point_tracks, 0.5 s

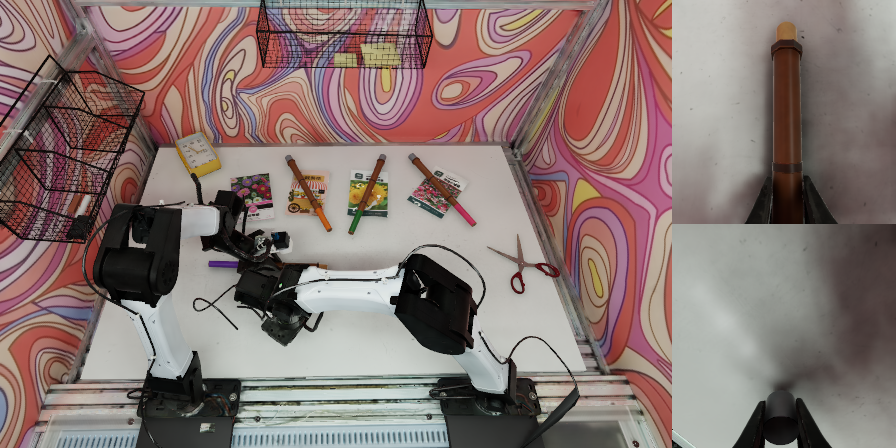R -108 230 841, -14 48 87, 56 -68 47, 21. L -150 103 944, 64 45 62, -4 83 -56, 19. Camera 854, 1 -57 -82
0: (289.1, 311.9, 0.738)
1: (281.7, 334.5, 0.832)
2: (293.2, 319.6, 0.851)
10: (237.8, 245.0, 0.869)
11: (275.2, 272.0, 0.933)
12: (277.2, 258.3, 0.955)

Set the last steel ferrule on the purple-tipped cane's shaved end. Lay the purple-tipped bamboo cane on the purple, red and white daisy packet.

0: (330.9, 286.5, 0.702)
1: (305.5, 306.4, 0.793)
2: (311.8, 300.4, 0.805)
10: (234.6, 238.0, 0.842)
11: (273.5, 262.8, 0.912)
12: (274.6, 255.6, 0.923)
